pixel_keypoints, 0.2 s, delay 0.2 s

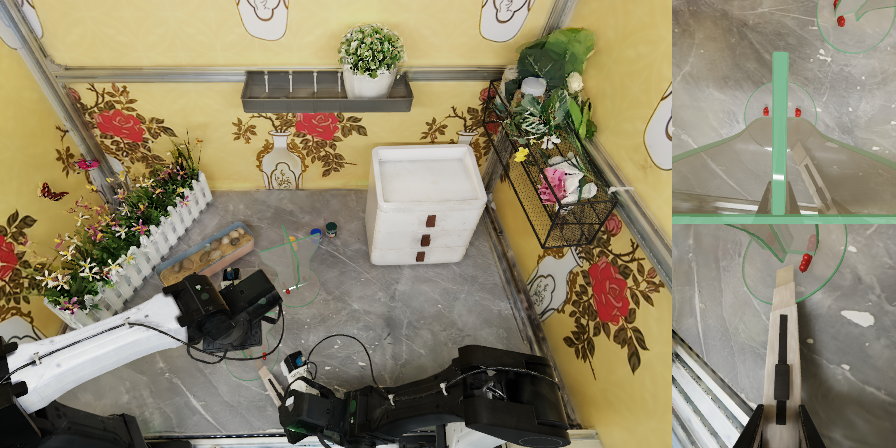R -97 374 793, -58 22 78, 78 -14 62, 25. L -189 221 772, -5 38 92, 99 -9 9, 5. Camera 894, 1 -64 -76

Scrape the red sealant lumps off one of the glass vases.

R490783508454771519462766499 L394654503411666502401667502
